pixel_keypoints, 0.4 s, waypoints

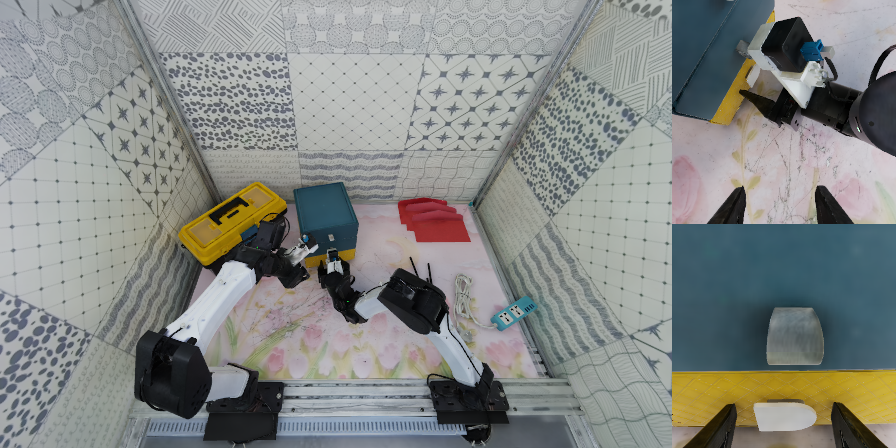R -18 138 993, -21 -57 80, 98 -16 14, 60. L -103 140 818, 44 26 86, 62 60 -50, 43. Camera 901, 0 -63 -77

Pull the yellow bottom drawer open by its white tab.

R502594504486561506505555504 L441562499471579502461561497
